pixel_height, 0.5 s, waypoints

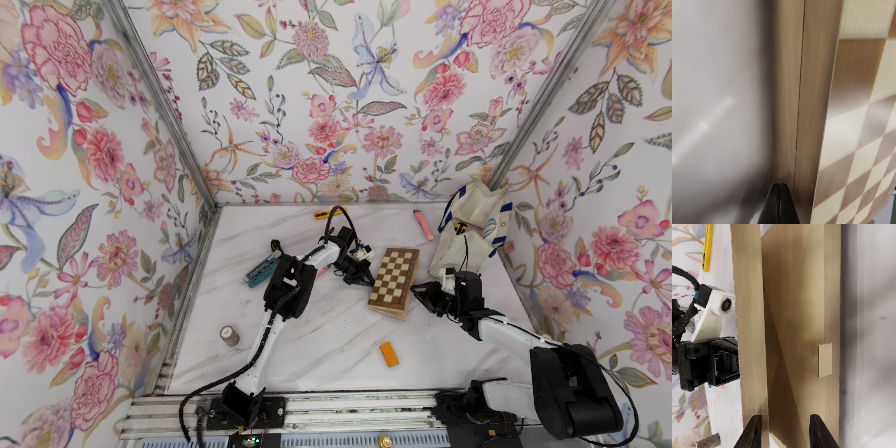R 263 832 404, -56 57 59, 54 80 -26, 31. L 134 886 459, 78 54 -32, 50 -84 -19, 0. Camera 899, 1 77 63, 100 -1 0

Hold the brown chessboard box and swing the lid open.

R412286093500499501501 L374285011498501499500
